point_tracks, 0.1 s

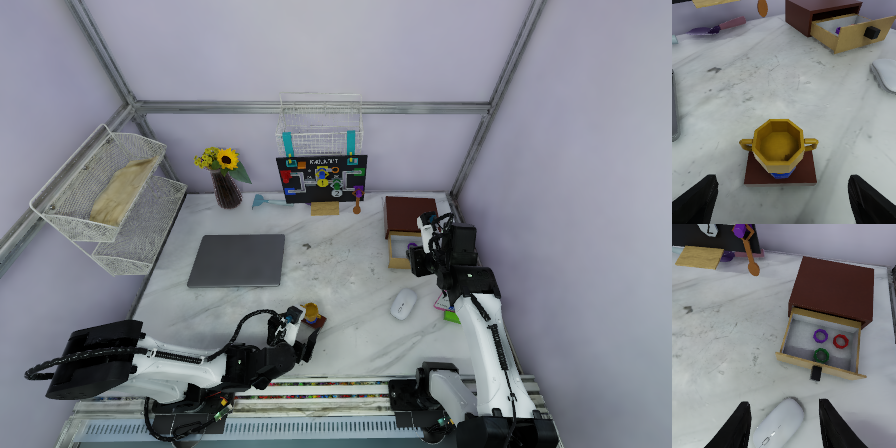R 220 75 774, -16 -14 98, 98 -16 14, 47. L -91 274 799, 44 -34 83, 87 39 -30, 88. Camera 881, 1 -63 -78
0: (442.2, 264.2, 0.657)
1: (406.8, 254.3, 0.770)
2: (430.4, 249.8, 0.779)
10: (276.2, 354.9, 0.699)
11: (319.5, 333.5, 0.783)
12: (286.6, 314.3, 0.815)

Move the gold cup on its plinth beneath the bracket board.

0: (442.1, 264.3, 0.657)
1: (406.7, 254.3, 0.770)
2: (430.5, 249.9, 0.779)
10: (275.7, 355.5, 0.701)
11: (318.7, 332.6, 0.785)
12: (285.3, 314.3, 0.816)
